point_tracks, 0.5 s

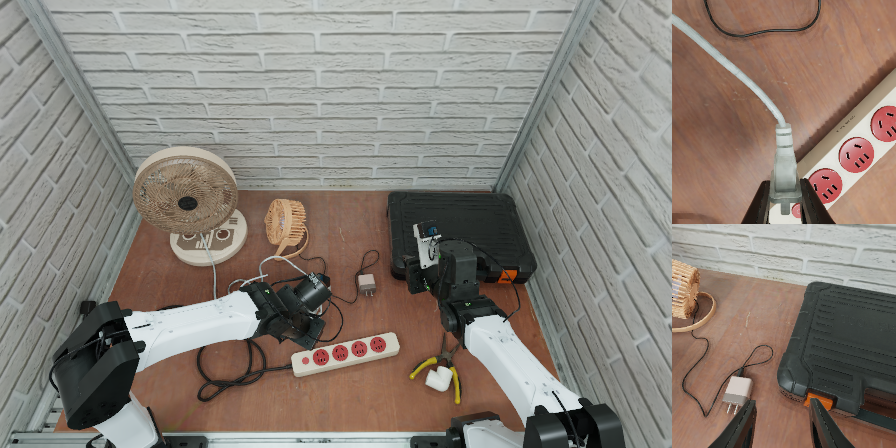R 177 76 843, -23 -32 92, 96 -21 17, 36. L -59 238 839, 23 38 90, 86 36 -37, 19. Camera 881, 0 -63 -78
0: (440.7, 282.5, 0.733)
1: (403.1, 260.6, 0.838)
2: (426.2, 255.0, 0.848)
10: (291.7, 322.0, 0.732)
11: (316.7, 334.0, 0.832)
12: (302.4, 326.0, 0.847)

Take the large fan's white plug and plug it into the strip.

0: (428.5, 281.3, 0.706)
1: (382.6, 283.4, 0.802)
2: (403.0, 274.0, 0.826)
10: (280.2, 332.5, 0.731)
11: (315.1, 321.7, 0.833)
12: (308.7, 316.0, 0.841)
